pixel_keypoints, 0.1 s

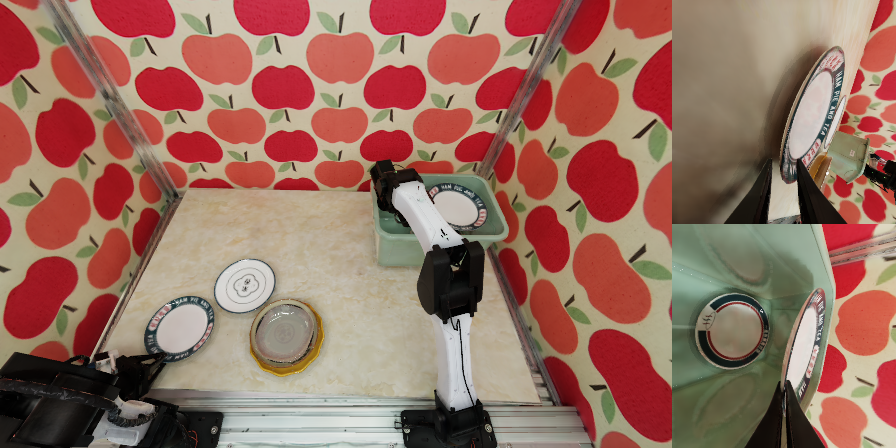R 266 -36 809, 77 12 63, 56 -61 -56, 5. L -438 340 719, 32 -13 94, 21 -96 -21, 25. Camera 793, 0 -63 -77

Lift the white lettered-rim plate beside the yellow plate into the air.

R568484555585500559589496568 L276748511325688511323706510
